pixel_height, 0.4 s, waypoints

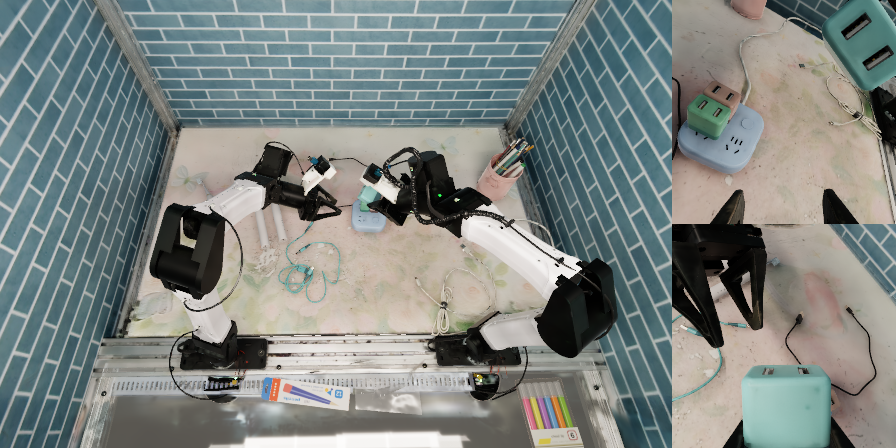R 102 721 476, -60 65 47, 45 -21 87, 41. L 4 775 485, 90 43 0, 20 -42 -89, 47. Camera 930, 1 87 49, 100 -1 0

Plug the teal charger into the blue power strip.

R358212173526502517459 L323215170475478515499
